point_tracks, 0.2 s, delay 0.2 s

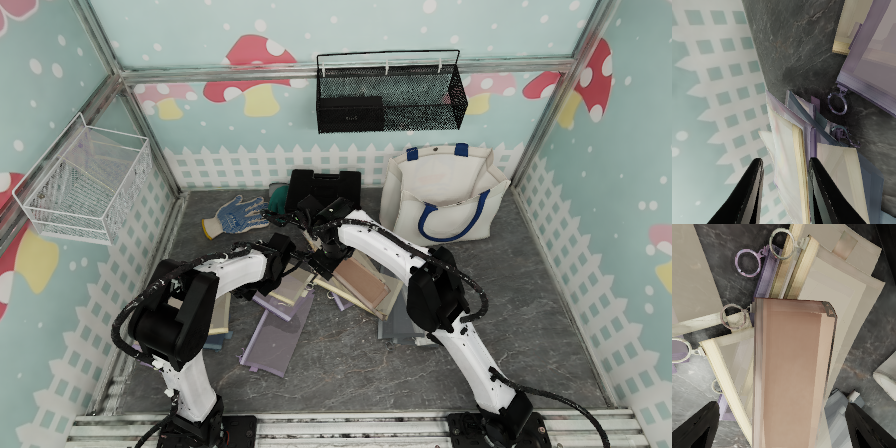R 5 94 956, 8 40 91, 65 -72 26, 90. L -287 140 918, -77 13 63, 51 71 48, 30. Camera 886, -1 -64 -77
0: (334.2, 243.8, 0.846)
1: (324.0, 275.4, 0.941)
2: (351.2, 244.2, 0.970)
10: (252.0, 277.7, 0.843)
11: (228.9, 285.5, 0.930)
12: (215.8, 272.9, 0.906)

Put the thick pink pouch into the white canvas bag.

0: (334.2, 243.9, 0.846)
1: (324.0, 275.5, 0.941)
2: (351.3, 244.3, 0.970)
10: (251.5, 278.2, 0.839)
11: (228.0, 287.3, 0.925)
12: (214.8, 274.4, 0.902)
